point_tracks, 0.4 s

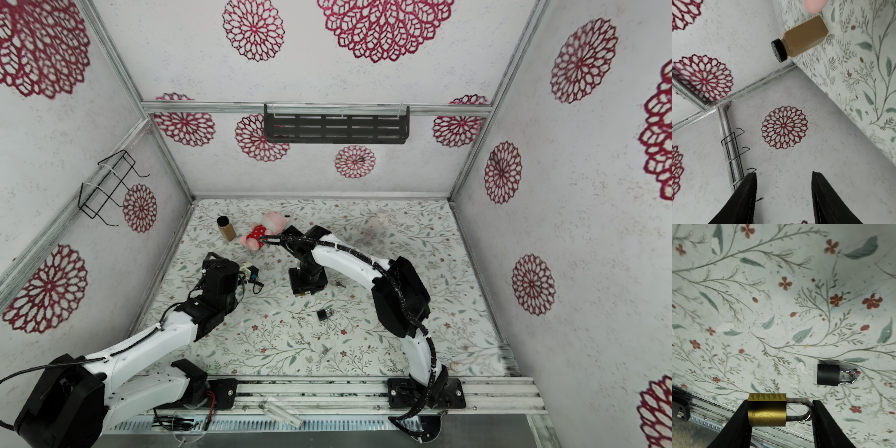R -95 204 837, -20 69 69, 94 -6 33, 41. L -364 110 811, -51 -46 73, -25 89 39, 39. Camera 878, 1 -65 -76
0: (309.9, 268.8, 0.754)
1: (294.4, 293.4, 0.827)
2: (314.4, 290.5, 0.847)
10: (219.5, 287.8, 0.724)
11: (210.2, 270.3, 0.823)
12: (211.8, 253.3, 0.800)

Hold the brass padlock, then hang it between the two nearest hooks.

0: (315.6, 255.6, 0.752)
1: (299.8, 279.4, 0.826)
2: (306.2, 281.1, 0.830)
10: (220.3, 288.0, 0.724)
11: (211.3, 270.3, 0.823)
12: (213.0, 253.4, 0.800)
